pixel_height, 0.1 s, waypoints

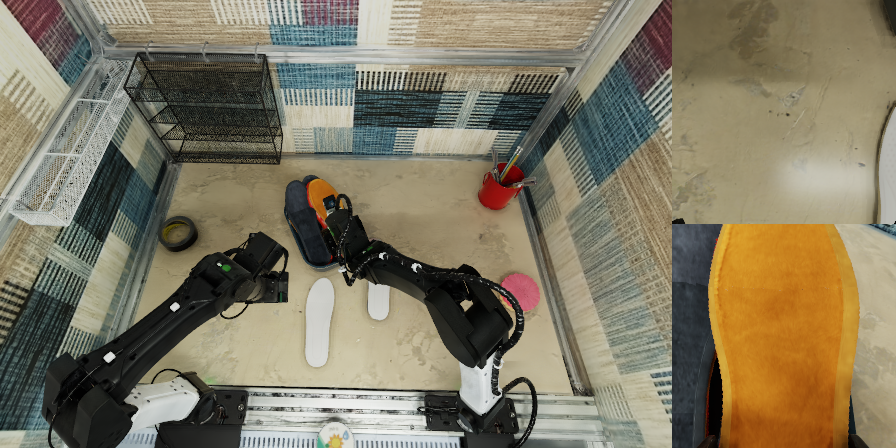R 1 819 456, -21 63 75, 91 -16 38, 58. L -179 772 264, -1 96 27, 100 1 2, 92. Camera 910, -1 87 49, 100 1 0

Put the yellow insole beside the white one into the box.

R335217121508501506494 L262289138500500501501
